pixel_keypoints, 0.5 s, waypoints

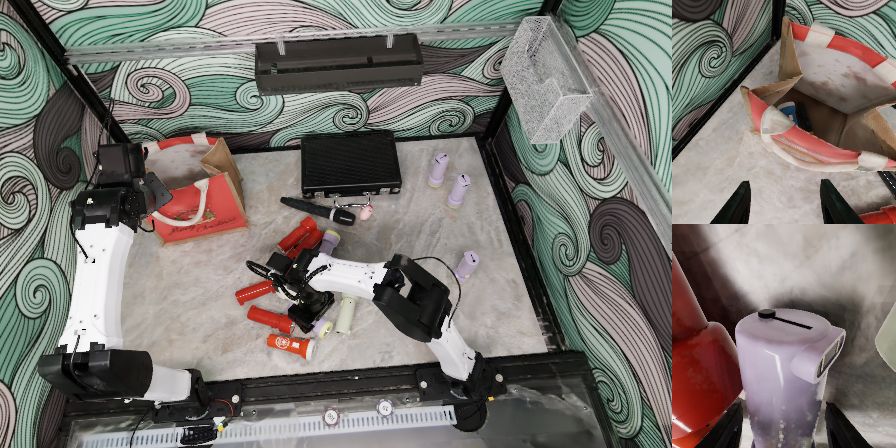R -60 243 969, -2 67 74, 59 -59 55, 57. L -404 -57 825, -31 -12 94, 78 -60 18, 46. Camera 979, -2 -50 -87

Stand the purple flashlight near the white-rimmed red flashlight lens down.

R475607500469658505485631497 L303467500325449499300473501
